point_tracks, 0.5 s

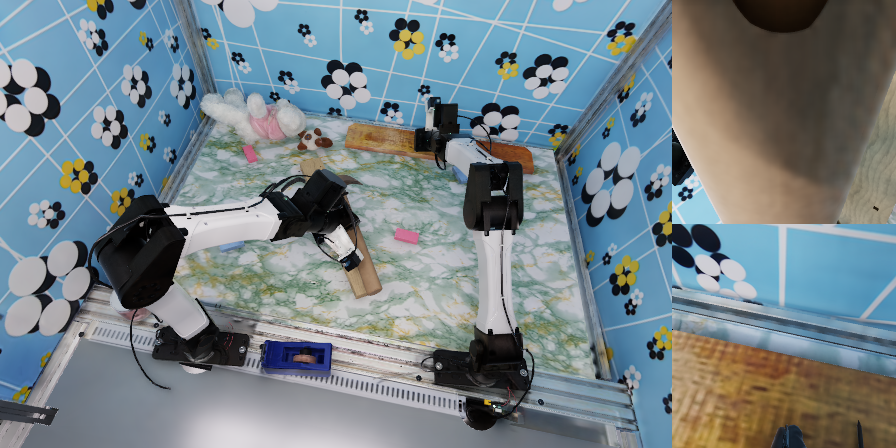R 271 -264 1129, -7 -30 95, 100 -3 6, 1. L 32 0 866, 54 8 84, -74 52 42, 35. Camera 851, 2 -54 -84
0: (437.2, 141.1, 1.015)
1: (421.0, 137.7, 1.128)
2: (427.8, 137.6, 1.130)
10: (320.4, 219.4, 0.765)
11: (340.9, 229.9, 0.877)
12: (358.6, 217.6, 0.854)

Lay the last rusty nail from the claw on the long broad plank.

0: (442.0, 135.0, 0.996)
1: (422.3, 132.1, 1.110)
2: (436.1, 131.8, 1.111)
10: (300.8, 212.5, 0.761)
11: (307.0, 229.9, 0.876)
12: (319.2, 223.8, 0.875)
